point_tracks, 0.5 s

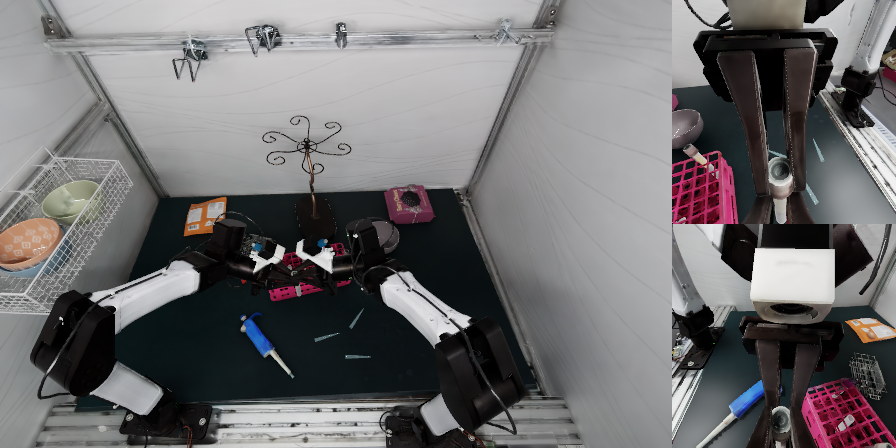R -90 118 746, -96 17 24, 3 -76 64, 15. L -100 135 768, 96 27 10, -15 76 -63, 11. Camera 876, -1 -64 -77
0: (347.2, 267.5, 0.718)
1: (296.6, 281.1, 0.735)
2: (298.2, 268.2, 0.758)
10: (244.8, 267.4, 0.757)
11: (292.7, 286.0, 0.758)
12: (295.7, 274.6, 0.778)

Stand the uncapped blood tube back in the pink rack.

0: (346.8, 260.9, 0.686)
1: (293.9, 270.6, 0.708)
2: (294.7, 262.4, 0.719)
10: (245.2, 268.6, 0.761)
11: (293.2, 285.5, 0.769)
12: (295.1, 278.4, 0.782)
